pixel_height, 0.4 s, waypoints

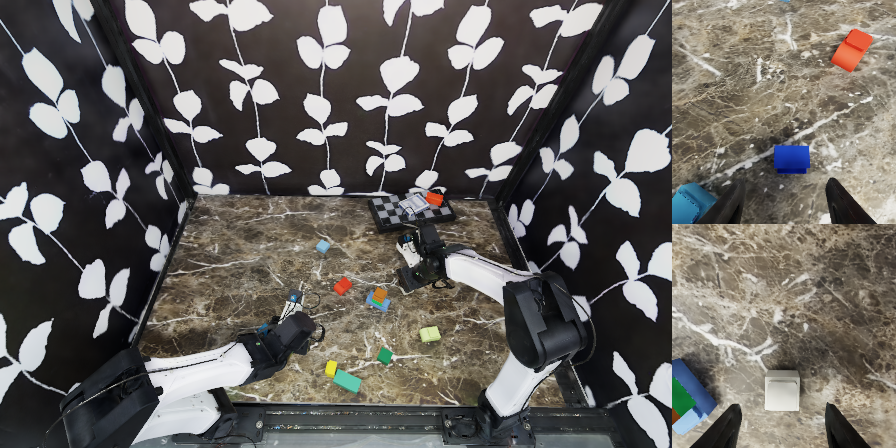R 227 836 486, -14 93 33, 92 0 39, 59. L -91 835 346, 14 72 68, 98 1 -21, 58. Camera 898, 1 77 64, 100 -1 0

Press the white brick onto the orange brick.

R407287016496502498501 L297325063500500500499
